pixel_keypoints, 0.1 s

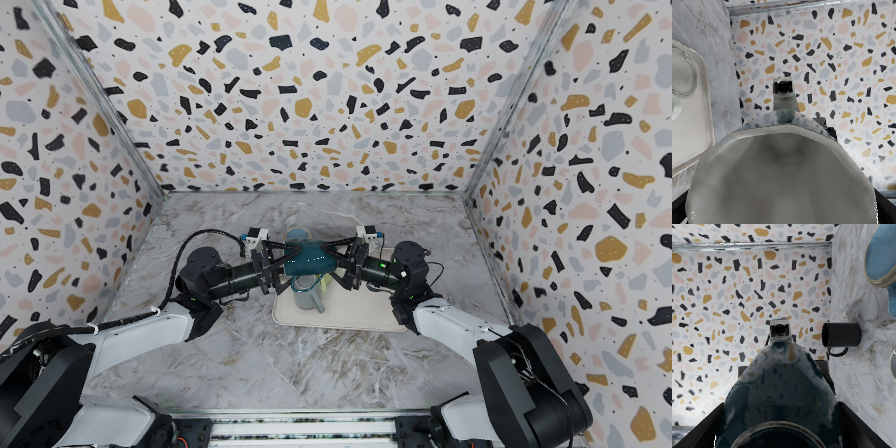R -22 73 666, -94 -25 21, -1 65 76, 75. L -88 84 659, 94 -26 24, 3 -60 -80, 94. Camera 792, 2 -64 -77

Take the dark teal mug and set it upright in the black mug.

R542571500490538524491559478 L408575505459529500463569509
